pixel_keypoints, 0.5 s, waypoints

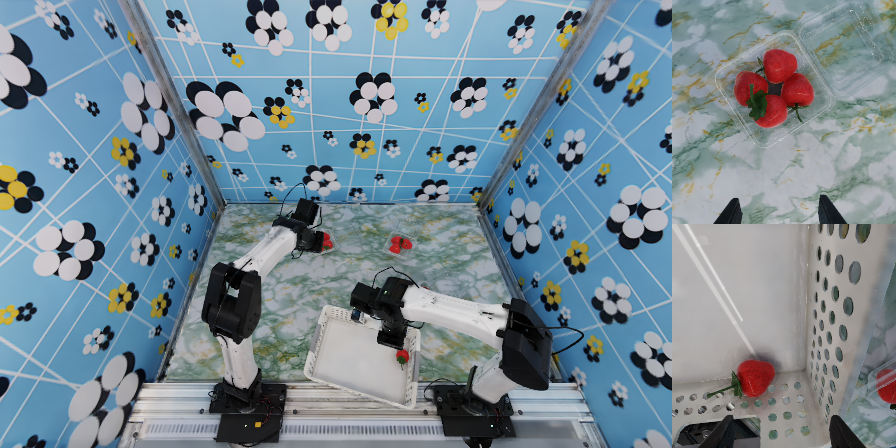R 167 311 777, 21 60 77, 32 -78 53, 56. L -78 71 942, 16 23 96, 98 9 -19, 46. Camera 900, 0 -64 -77

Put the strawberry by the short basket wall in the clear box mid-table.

R559655483562704470564657485 L468521500486532501469529499
